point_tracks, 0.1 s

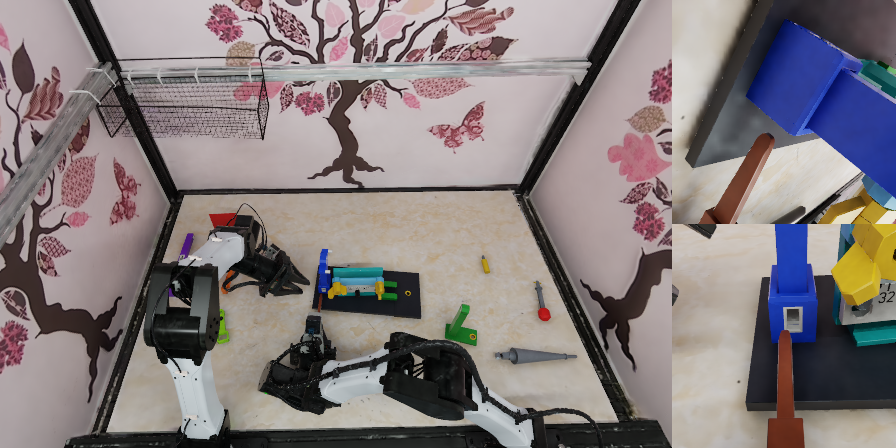R -46 253 913, 8 -57 82, 100 8 -4, 13. L -86 152 921, 78 43 46, 58 -76 -27, 23. Camera 894, 0 -64 -77
0: (310.6, 371.7, 0.814)
1: (310.4, 327.4, 0.913)
2: (323.7, 328.5, 0.912)
10: (258.5, 267.2, 0.866)
11: (306.0, 279.2, 0.916)
12: (296.1, 291.9, 0.927)

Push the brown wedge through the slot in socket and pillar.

0: (312.3, 372.0, 0.815)
1: (315.3, 327.6, 0.913)
2: (323.5, 328.3, 0.912)
10: (258.4, 267.2, 0.866)
11: (305.8, 279.2, 0.916)
12: (296.1, 291.8, 0.927)
